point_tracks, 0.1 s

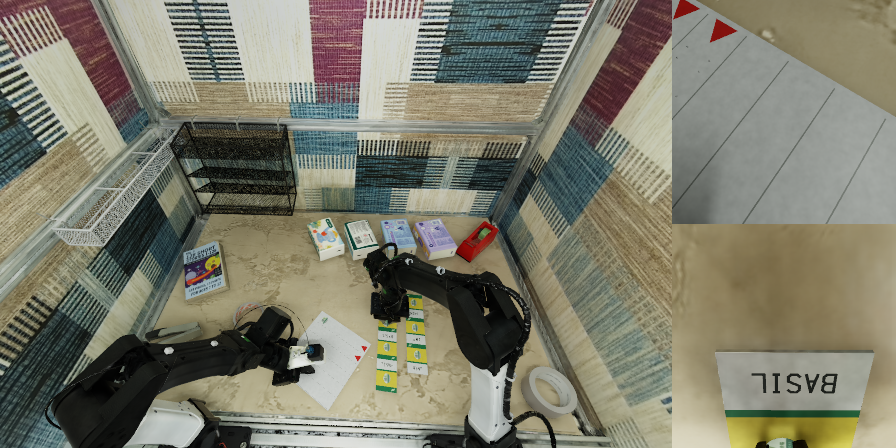R 146 278 866, 2 72 69, 99 8 -11, 12. L -68 377 773, 66 53 53, -3 72 -69, 0. Camera 834, -1 -69 -72
0: (391.2, 297.3, 0.783)
1: (381.0, 319.6, 0.868)
2: (392.3, 320.8, 0.864)
10: (273.5, 356.6, 0.709)
11: (309.2, 374.5, 0.766)
12: (309.9, 366.3, 0.780)

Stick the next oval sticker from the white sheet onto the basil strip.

0: (392.1, 296.6, 0.779)
1: (382.4, 318.1, 0.866)
2: (392.0, 319.2, 0.863)
10: (272.5, 357.8, 0.711)
11: (307.3, 376.4, 0.768)
12: (308.0, 368.2, 0.782)
